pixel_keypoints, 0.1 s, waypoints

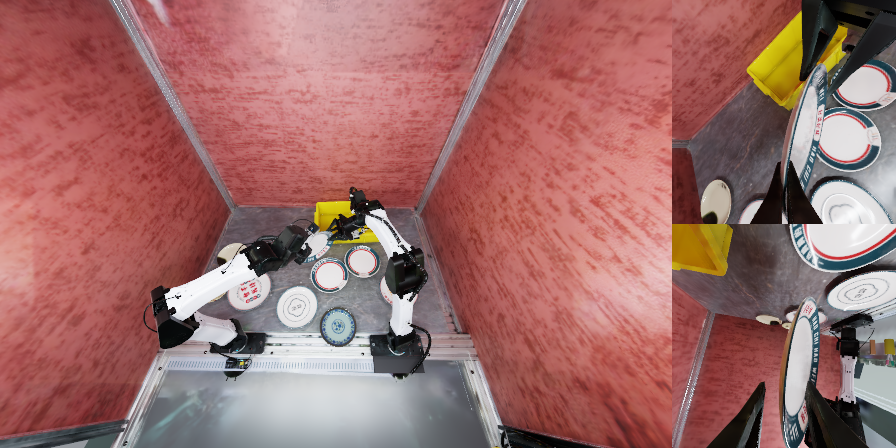R -27 46 835, -80 42 42, 18 84 -50, 35. L -123 75 769, 21 -14 97, 73 68 -7, 5. Camera 924, 1 -63 -78

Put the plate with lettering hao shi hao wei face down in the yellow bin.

R518498501494513491494519512 L455542500470530500467527499
